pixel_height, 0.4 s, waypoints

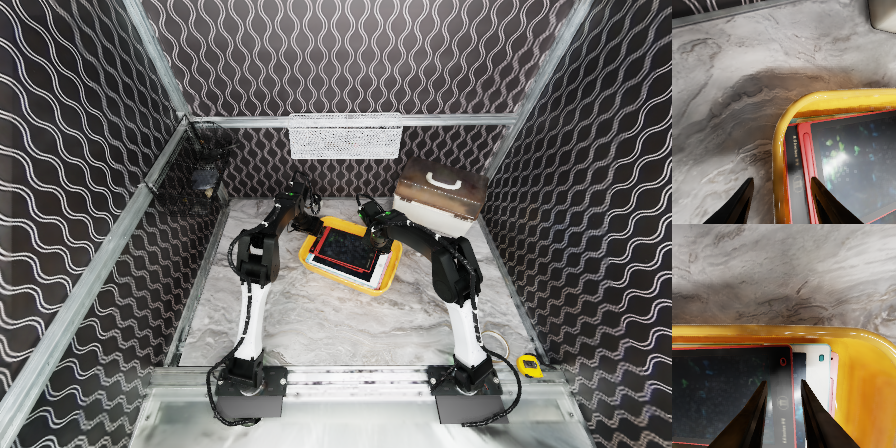R 145 830 569, 5 94 33, 91 9 -40, 36. L -91 837 643, 33 92 19, 86 -21 -47, 60. Camera 897, -1 77 63, 100 1 0

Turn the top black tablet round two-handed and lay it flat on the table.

R376246067501500499499 L314230066503498500499
